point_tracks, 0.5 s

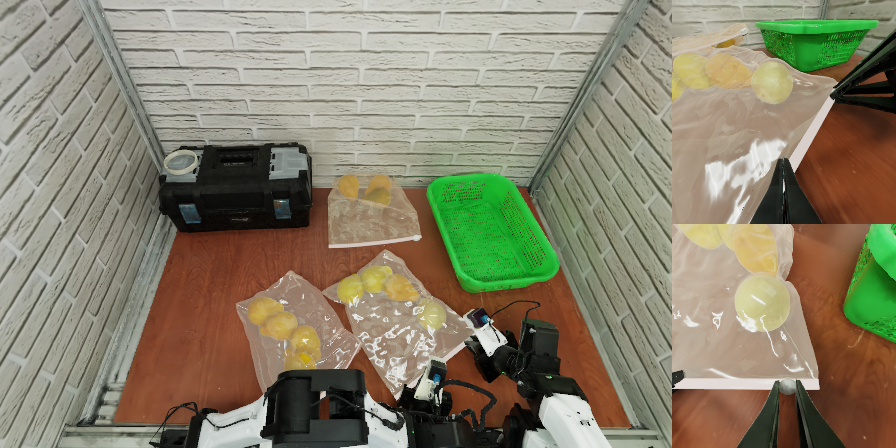R 315 274 869, -33 -5 94, 83 -50 26, 16. L 206 336 854, 28 -48 83, 95 25 -17, 0. Camera 887, 0 -63 -77
0: (512.8, 363.9, 0.756)
1: (466.9, 347.4, 0.865)
2: (478.3, 338.4, 0.874)
10: (422.5, 420.8, 0.754)
11: (431.5, 373.8, 0.852)
12: (422.7, 370.9, 0.855)

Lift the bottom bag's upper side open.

0: (512.4, 363.5, 0.756)
1: (468.5, 344.9, 0.865)
2: (474.8, 339.8, 0.871)
10: (422.9, 408.7, 0.716)
11: (432.7, 359.5, 0.812)
12: (423.5, 356.6, 0.815)
